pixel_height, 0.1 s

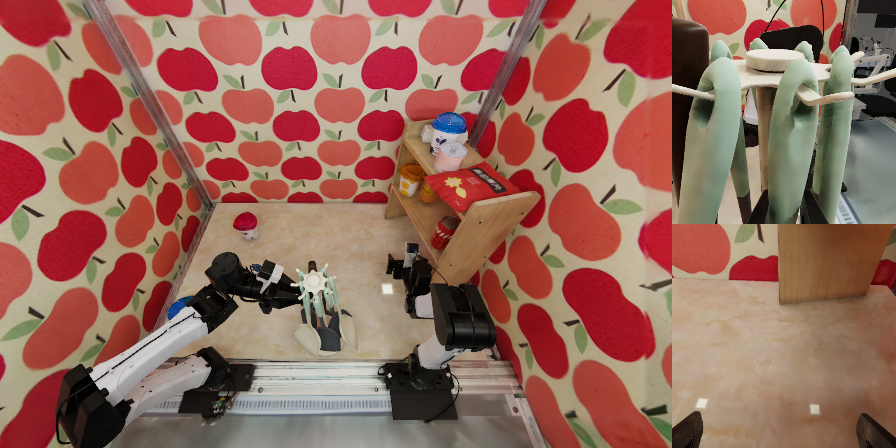R 256 804 510, -4 32 95, 100 2 3, 91. L -76 575 253, 98 1 -18, -18 -1 -98, 19. Camera 903, 0 77 64, 100 0 0

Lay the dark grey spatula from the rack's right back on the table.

L303294329502500499499
